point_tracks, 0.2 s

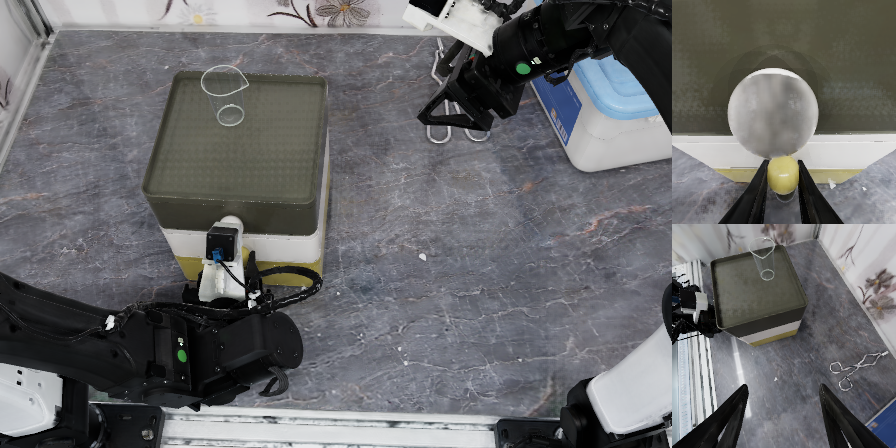R 113 -143 641, -61 20 77, 37 -79 50, 71. L -124 47 762, 4 -66 75, 100 7 1, 29. Camera 773, -1 -52 -85
0: (536.3, 44.1, 0.549)
1: (428.0, 121.7, 0.619)
2: (451.3, 64.9, 0.664)
10: (222.6, 335.1, 0.671)
11: (258.6, 262.1, 0.762)
12: (220.7, 259.5, 0.762)

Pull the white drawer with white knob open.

0: (536.4, 44.2, 0.549)
1: (428.1, 121.6, 0.619)
2: (451.4, 65.2, 0.664)
10: (240.1, 326.7, 0.670)
11: (282.0, 257.2, 0.758)
12: (253.0, 252.5, 0.762)
